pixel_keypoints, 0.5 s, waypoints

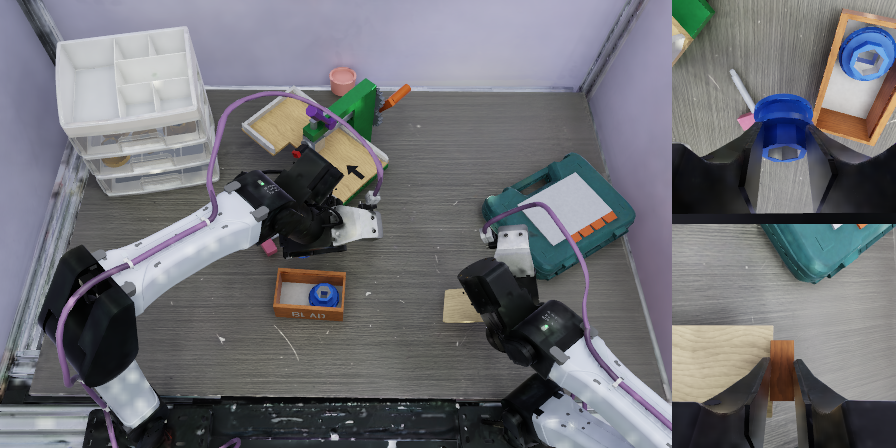R 301 119 918, 34 -32 89, 92 -10 -39, 17. L -49 26 946, 31 20 93, 8 97 -24, 32. Camera 980, 0 -49 -87

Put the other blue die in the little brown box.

R677661501675609497688607504 L469524495467588486469555493
